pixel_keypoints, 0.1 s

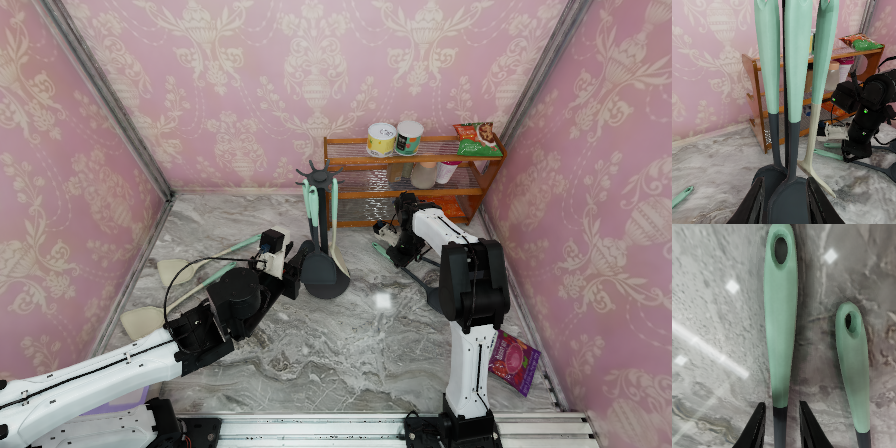R 194 114 899, -2 56 83, 74 -55 39, 26. L -83 54 617, 43 -60 68, 90 34 -26, 32. Camera 795, 0 -63 -78

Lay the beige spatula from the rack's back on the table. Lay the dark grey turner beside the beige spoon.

R573530489559572482570555489 L426604500472546498449531501
